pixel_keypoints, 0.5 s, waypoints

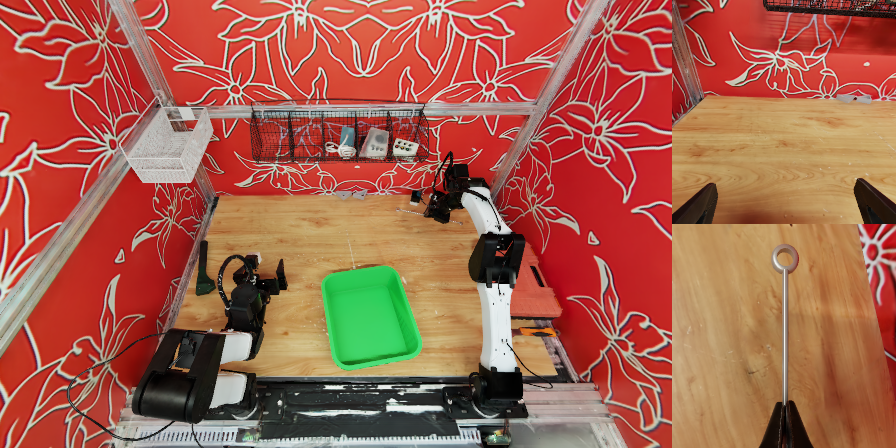R 331 -34 1058, -33 29 90, 26 -88 38, 3. L -211 119 863, -1 -67 74, 100 -5 -3, 92. Camera 873, -1 -64 -76

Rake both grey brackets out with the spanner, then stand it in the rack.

R612463483587479487588476483 L424605503453553494417555510
